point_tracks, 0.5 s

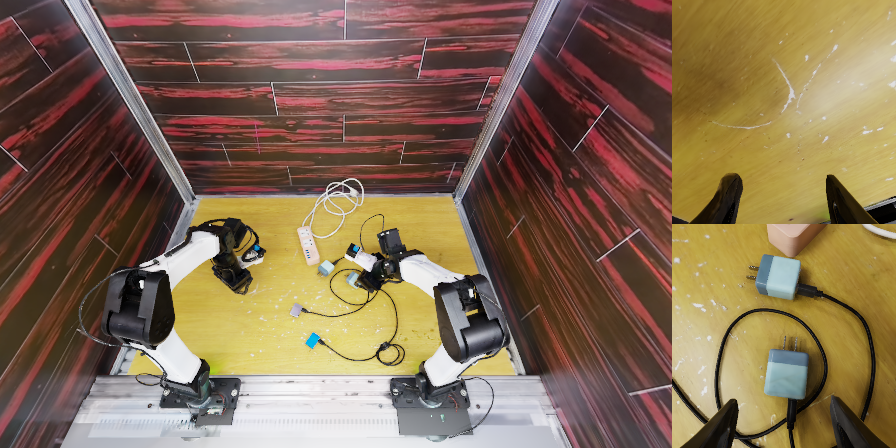R 85 167 919, -49 31 81, 49 -67 55, 67. L -307 193 888, -2 67 74, 78 48 -41, 61. Camera 891, -1 -63 -78
0: (385.7, 268.9, 0.822)
1: (356.0, 286.3, 0.895)
2: (368.0, 265.5, 0.944)
10: (227.8, 263.9, 0.799)
11: (246.1, 293.3, 0.871)
12: (229.7, 278.7, 0.905)

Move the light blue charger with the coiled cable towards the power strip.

0: (385.8, 268.9, 0.822)
1: (356.0, 286.3, 0.895)
2: (368.1, 265.4, 0.944)
10: (225.6, 260.3, 0.787)
11: (246.6, 288.0, 0.865)
12: (230.0, 273.1, 0.898)
